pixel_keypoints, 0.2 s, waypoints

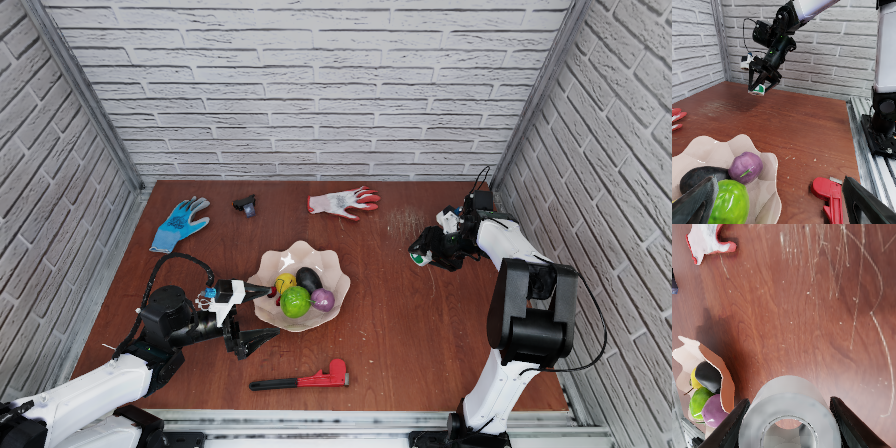R 213 76 924, -53 25 81, 79 50 36, 52. L -133 173 733, 95 -15 28, 30 71 -64, 88. Camera 870, 1 -63 -77

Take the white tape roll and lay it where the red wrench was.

R617537463565538455578554456 L366644479434660455425582459
